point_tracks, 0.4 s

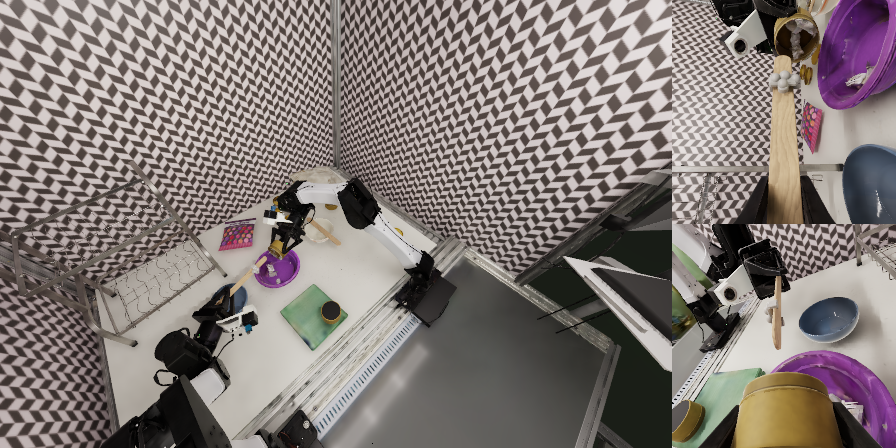R -194 84 762, -42 84 -36, -76 -10 65, 62. L -310 200 638, 7 -69 72, 15 72 68, 19. Camera 765, 0 -64 -77
0: (296.0, 219.5, 0.805)
1: (286.5, 250.8, 0.736)
2: (272.2, 246.6, 0.789)
10: (207.4, 338.2, 0.552)
11: (231.0, 297.2, 0.652)
12: (224.4, 290.2, 0.625)

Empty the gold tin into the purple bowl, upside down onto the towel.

0: (296.0, 219.4, 0.804)
1: (282.5, 249.4, 0.746)
2: (275.3, 247.3, 0.773)
10: (207.8, 338.5, 0.553)
11: (229.9, 296.0, 0.646)
12: (226.6, 292.4, 0.633)
